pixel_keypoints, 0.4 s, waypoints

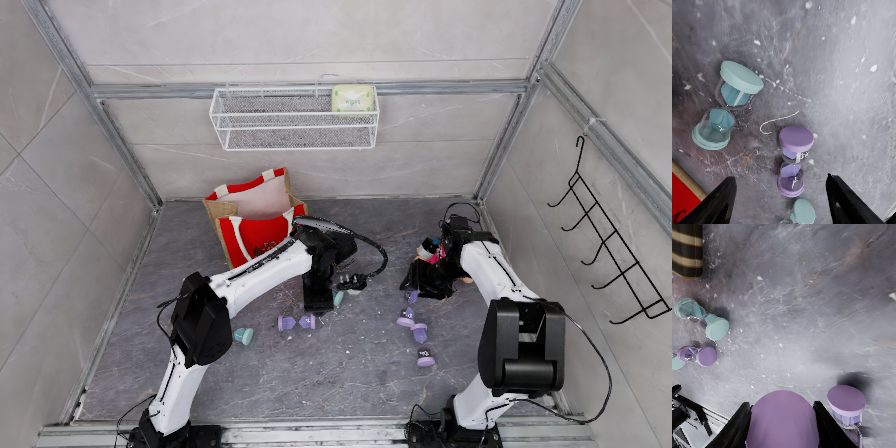R 193 168 866, -46 50 74, 87 40 28, 43. L -45 193 865, -2 63 78, 11 78 -62, 64. Camera 897, -1 -64 -77

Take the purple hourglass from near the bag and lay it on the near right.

R630573503600611505607614488 L482580502478642493478593502
